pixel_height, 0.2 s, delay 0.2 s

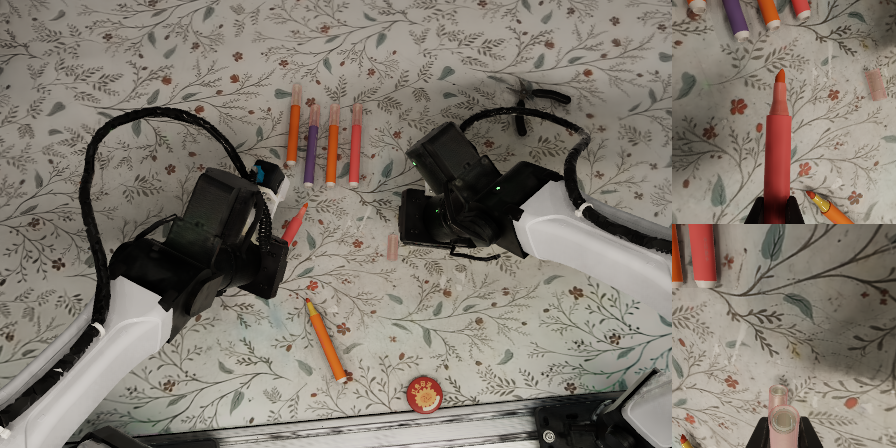R 97 797 242, -34 93 16, 94 34 -1, 14. L -83 760 196, 37 88 31, 89 -24 -40, 14. Camera 849, -1 96 30, 100 1 0

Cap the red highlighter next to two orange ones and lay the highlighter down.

R377172102514543576486 L298235114504530486486
